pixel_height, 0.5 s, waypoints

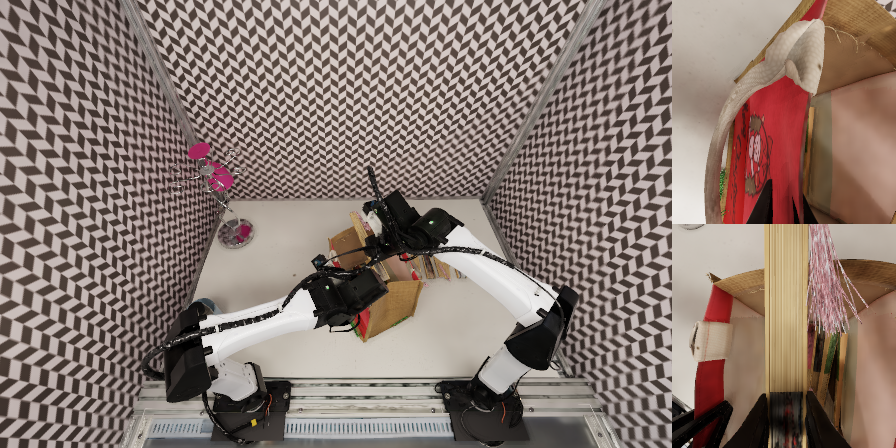R 87 620 421, -36 85 38, 86 15 49, 25. L 26 679 351, 10 71 69, 74 -52 42, 12. Camera 872, -1 77 64, 100 1 0

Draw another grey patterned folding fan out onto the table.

R397221335505502491475 L349283193500500500488
